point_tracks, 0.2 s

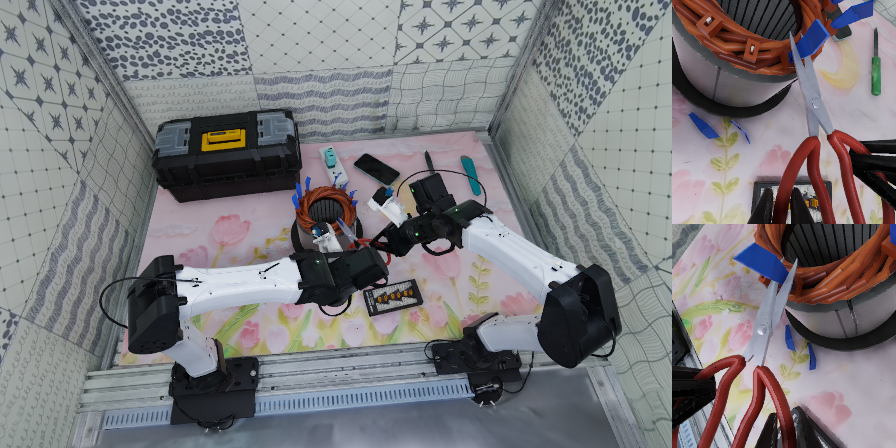R 94 45 871, -71 28 64, 53 -39 75, 10. L 29 85 847, 18 -19 97, 85 -46 -25, 10. Camera 930, -2 -54 -84
0: (419.8, 229.5, 0.794)
1: (373.0, 246.1, 0.860)
2: (378.8, 240.6, 0.883)
10: (339.9, 278.6, 0.731)
11: (354.5, 258.4, 0.843)
12: (343.0, 264.3, 0.850)

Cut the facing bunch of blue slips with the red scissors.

0: (428.8, 237.1, 0.776)
1: (380.9, 252.9, 0.844)
2: (384.6, 249.1, 0.859)
10: (348.3, 285.8, 0.712)
11: (361.6, 264.6, 0.824)
12: (353.9, 268.6, 0.830)
